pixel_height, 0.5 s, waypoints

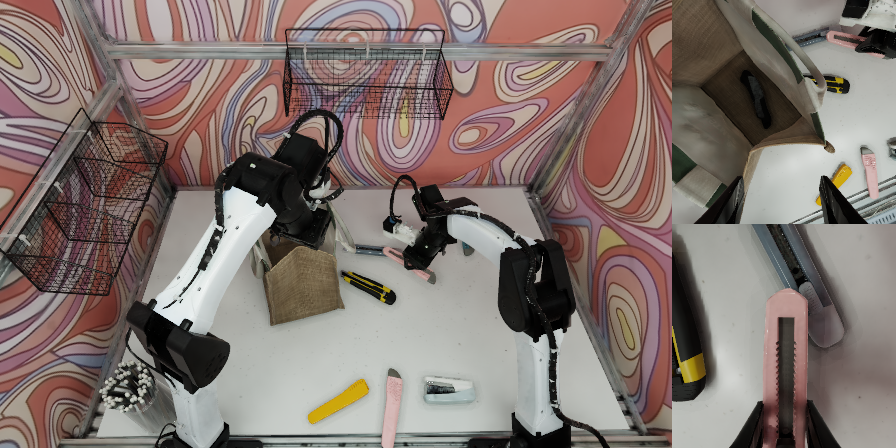R 195 836 554, -23 97 13, 59 3 80, 30. L -54 597 458, 17 93 31, 91 -2 -41, 53. Camera 888, 0 77 63, 100 0 0

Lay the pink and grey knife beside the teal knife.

R435246083506525501470 L324268266495489506501
